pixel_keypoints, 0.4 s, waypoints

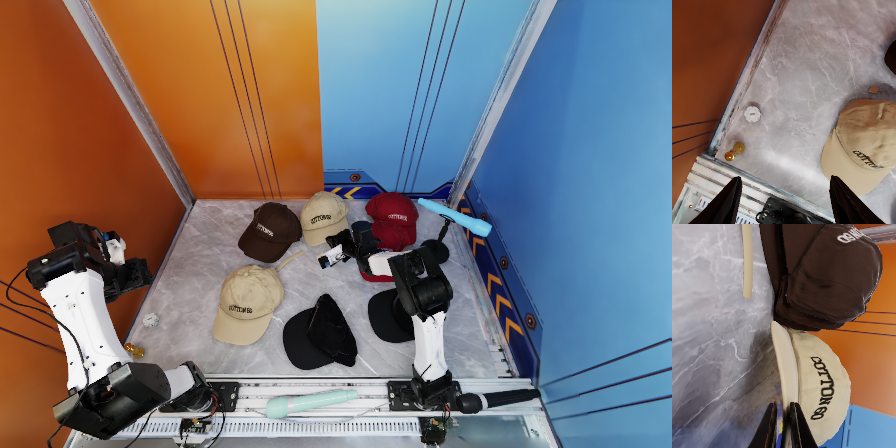R -23 59 1005, -68 -18 71, -29 -83 -48, 8. L -503 147 696, -17 32 93, 91 -32 27, 65. Camera 891, 0 -65 -76

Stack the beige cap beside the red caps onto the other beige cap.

R523522458496504441496498445 L272578500321577501279598499
